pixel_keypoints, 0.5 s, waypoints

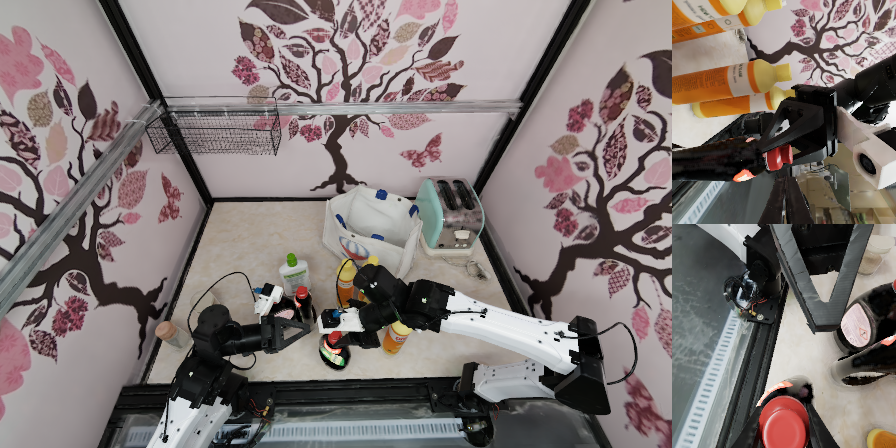R 1 262 624, -71 57 41, -23 -74 63, 29. L -71 238 608, 98 -8 19, 12 -51 -85, 0. Camera 856, 0 -64 -76

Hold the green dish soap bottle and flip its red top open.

R539641530502680543500668514 L416679505472666504471667504
